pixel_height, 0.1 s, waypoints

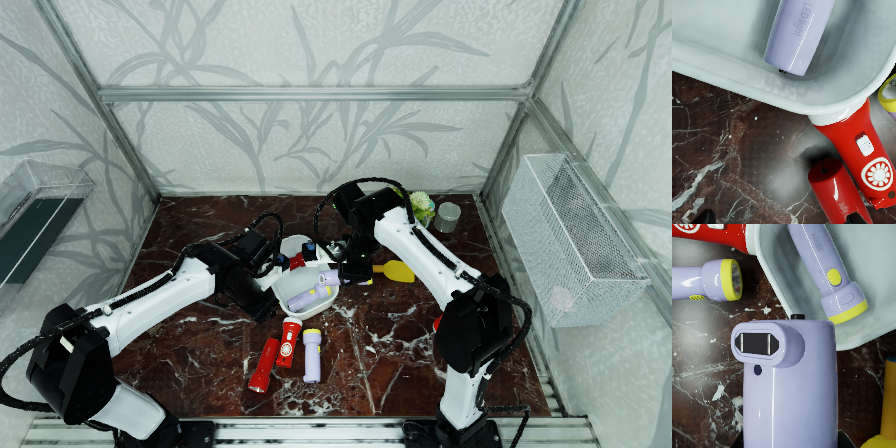R 17 684 415, -27 96 -1, -1 1 100, 36. L -179 757 377, 16 98 14, 77 -3 -64, 60. Camera 880, 0 77 64, 100 1 0

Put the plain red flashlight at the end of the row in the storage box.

R343275186498476505464 L255327122506487500499
